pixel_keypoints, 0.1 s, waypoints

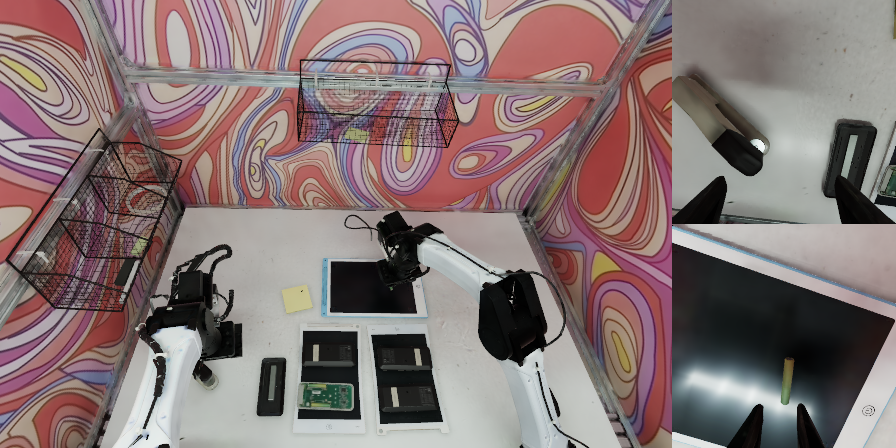R 150 153 1002, -10 48 87, 95 -21 23, 25. L -253 263 783, -7 47 88, 99 -10 12, 75. Camera 894, 3 -66 -75

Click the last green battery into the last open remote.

R566554508544578511564574510 L367670500406681501356691500
